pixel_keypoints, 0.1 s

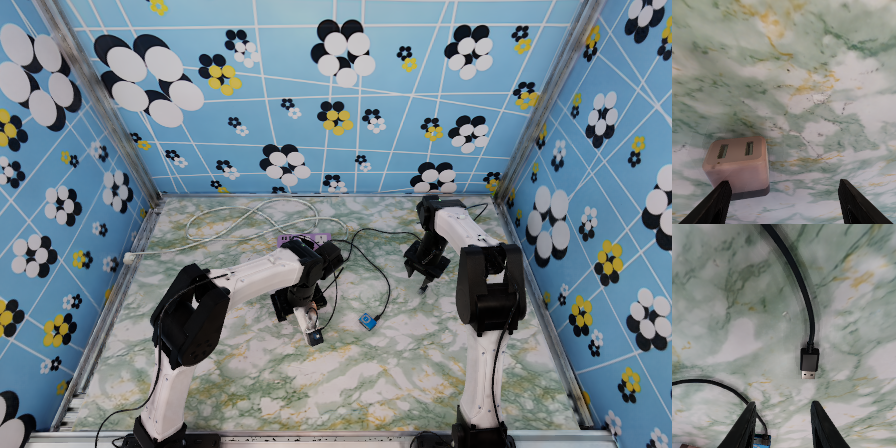R 218 143 975, -11 70 71, 78 50 -37, 37. L -99 218 925, -17 57 80, -90 24 -37, 76. Camera 893, -1 -64 -77

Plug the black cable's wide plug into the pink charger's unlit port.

R600535512580568514599585512 L469589489451627501486606492
